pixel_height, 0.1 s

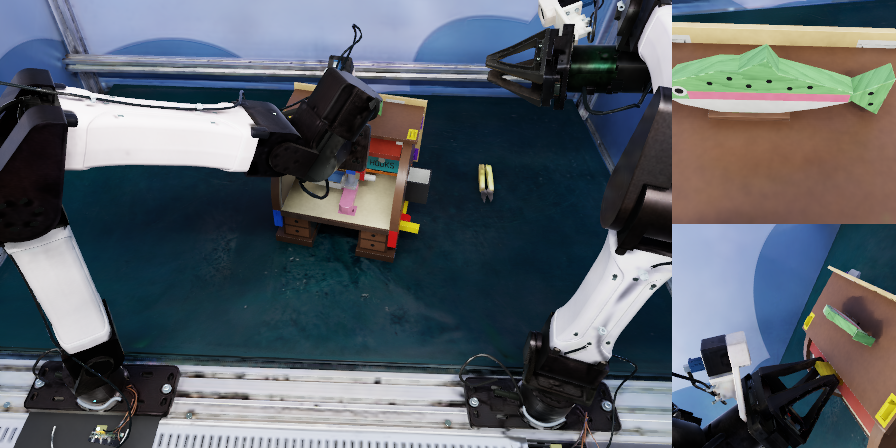R 219 358 612, -91 20 35, 34 86 39, 32. L 12 479 625, 21 48 85, 97 -2 -23, 40. Camera 686, 0 74 68, 100 0 0

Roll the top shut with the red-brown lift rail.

R498069328500500500501 L341142205502499499498
